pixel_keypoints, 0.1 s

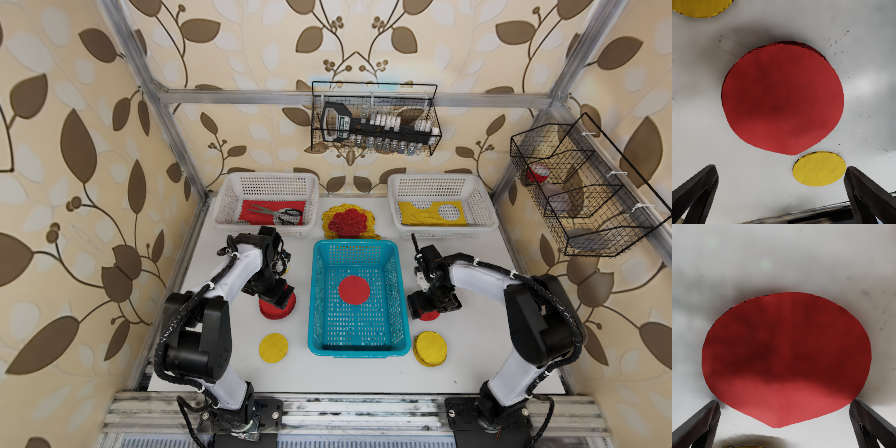R 278 264 922, 1 66 75, 98 -17 14, 93. L -190 211 870, -2 66 76, 91 32 -25, 92. Camera 900, 0 -62 -79

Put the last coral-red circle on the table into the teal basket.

R602602500576637501609626499 L427578500451624499416599501
